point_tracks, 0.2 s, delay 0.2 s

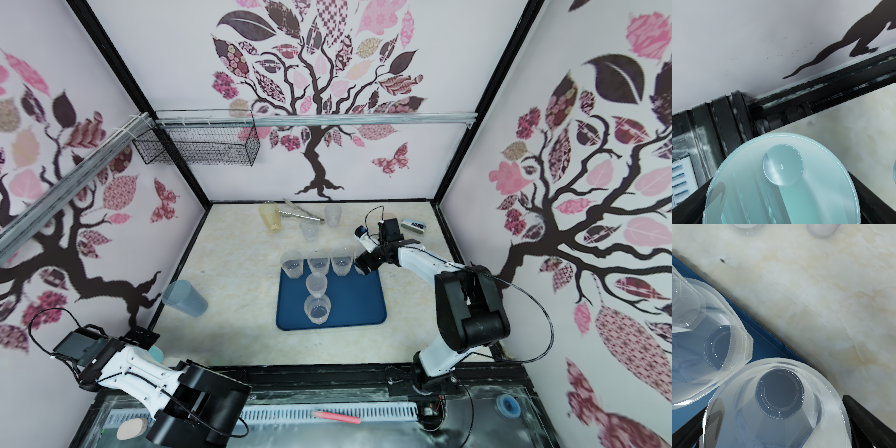R 110 123 835, -40 21 89, 73 -52 45, 89. L -565 357 615, -54 37 76, 35 -72 60, 78. Camera 800, 0 -64 -77
0: (384.4, 253.8, 0.727)
1: (355.4, 265.7, 0.810)
2: (375.0, 248.5, 0.859)
10: (122.3, 357.4, 0.524)
11: (145.9, 335.7, 0.644)
12: (113.8, 373.6, 0.585)

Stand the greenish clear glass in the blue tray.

0: (386.9, 253.7, 0.715)
1: (357.4, 266.0, 0.799)
2: (377.5, 248.4, 0.847)
10: (114.1, 354.2, 0.500)
11: (137.9, 336.2, 0.615)
12: (112.1, 364.9, 0.572)
